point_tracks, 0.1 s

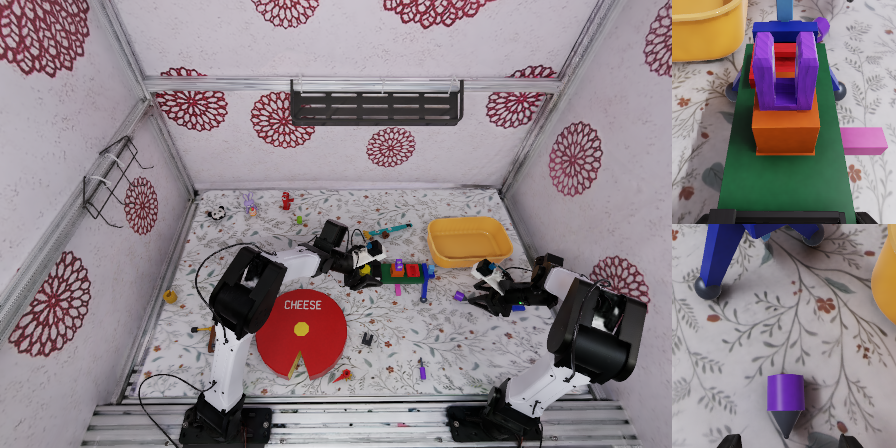R 388 194 917, -60 17 78, 53 -65 55, 46. L 114 139 941, 86 31 40, 1 78 -63, 60. Camera 885, 0 -64 -77
0: (521.3, 293.8, 0.823)
1: (472.7, 303.4, 0.899)
2: (479.7, 285.2, 0.935)
10: (339.8, 261.9, 0.893)
11: (377.4, 285.7, 0.915)
12: (375.0, 261.2, 0.966)

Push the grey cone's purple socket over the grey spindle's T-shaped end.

0: (521.5, 295.5, 0.826)
1: (473.1, 305.3, 0.901)
2: (479.8, 286.7, 0.937)
10: (339.7, 262.0, 0.893)
11: (377.2, 283.8, 0.919)
12: (375.2, 263.0, 0.962)
